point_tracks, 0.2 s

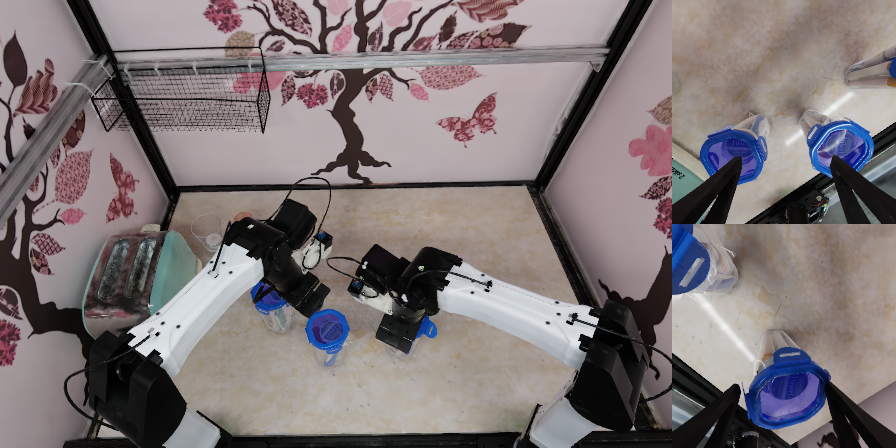R 133 193 785, 4 44 90, 45 -81 38, 86. L -72 140 787, 19 47 86, 77 48 -43, 91. Camera 882, -2 -64 -77
0: (409.6, 304.1, 0.678)
1: (391.4, 343.8, 0.765)
2: (411.5, 296.3, 0.805)
10: (282.5, 271.3, 0.683)
11: (321.0, 308.4, 0.763)
12: (281.2, 278.3, 0.810)

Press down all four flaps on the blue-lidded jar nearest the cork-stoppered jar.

0: (415.0, 293.2, 0.667)
1: (394.2, 344.2, 0.735)
2: (412.1, 298.4, 0.792)
10: (282.5, 271.3, 0.683)
11: (321.2, 308.6, 0.763)
12: (281.1, 278.1, 0.810)
